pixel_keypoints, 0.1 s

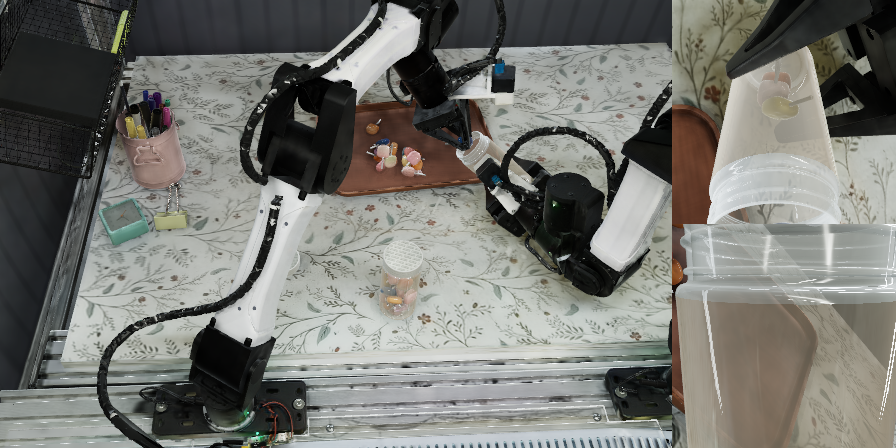R 265 -79 1086, -31 -61 73, 65 -70 -31, 53. L 192 -131 1039, 55 63 55, -20 74 -64, 21. Camera 861, 0 -64 -77

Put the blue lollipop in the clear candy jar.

R707496502659441497674419509 L588284503624383504626360501
